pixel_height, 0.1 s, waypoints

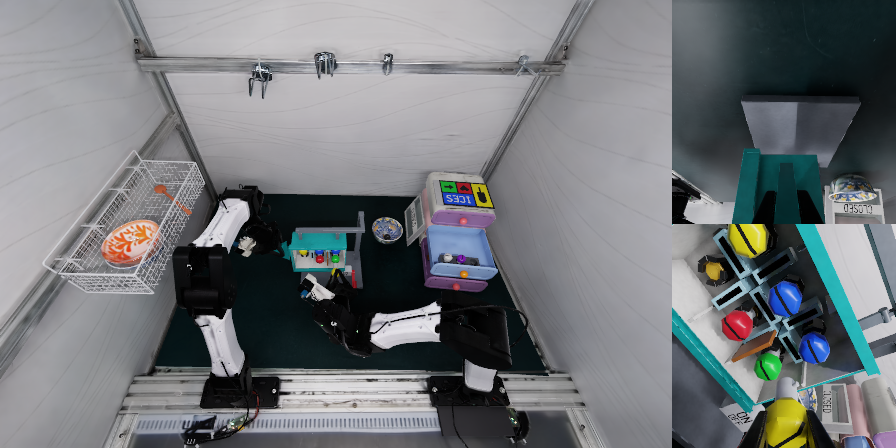R 9 704 396, -6 17 98, 51 -84 17, 24. L -167 721 488, 42 91 -1, -1 2 100, 10. Camera 865, 1 76 64, 100 -1 0

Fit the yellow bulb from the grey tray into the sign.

R317276152509509520490 L281252144499499500490
